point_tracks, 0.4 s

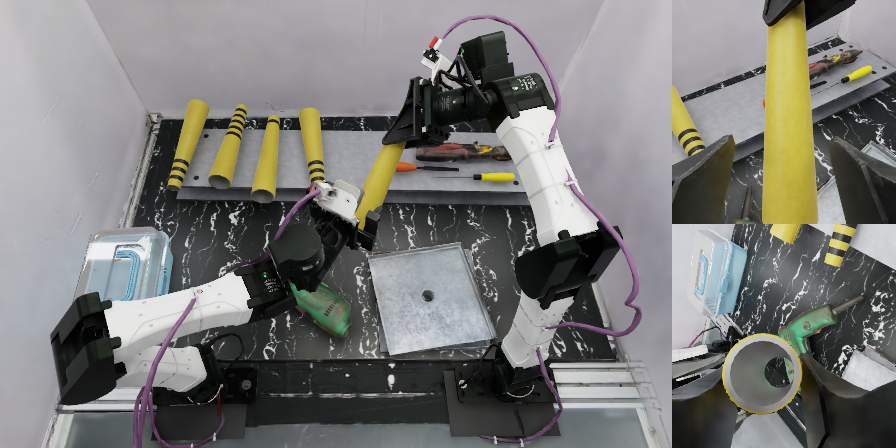R 109 -158 798, -78 3 63, 63 4 78, 37. L 41 -42 769, 50 -76 40, 86 45 -23, 72. Camera 940, -1 -51 -86
0: (458.5, 126.6, 0.723)
1: (387.5, 134.6, 0.776)
2: (403.7, 140.5, 0.820)
10: (324.1, 254.3, 0.720)
11: (382.3, 211.7, 0.758)
12: (336.6, 189.2, 0.780)

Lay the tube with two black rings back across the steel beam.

0: (458.3, 126.8, 0.724)
1: (392.8, 136.9, 0.791)
2: (398.5, 139.0, 0.807)
10: (331.7, 251.6, 0.743)
11: (387.7, 209.6, 0.780)
12: (342.6, 188.0, 0.801)
